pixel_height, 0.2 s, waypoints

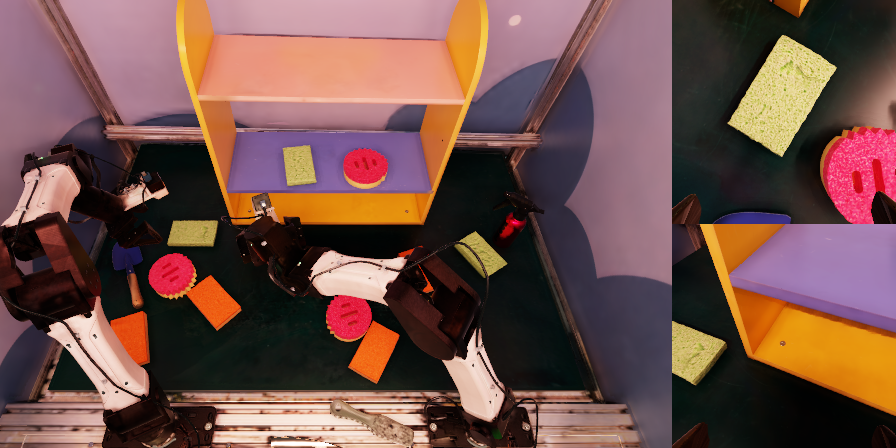R -140 735 490, -36 47 80, 91 0 41, 95. L -406 739 503, 39 88 25, 53 0 -85, 97. Camera 857, 2 82 57, 100 -3 0

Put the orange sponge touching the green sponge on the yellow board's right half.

R256242120499491503501 L154223114500512490500
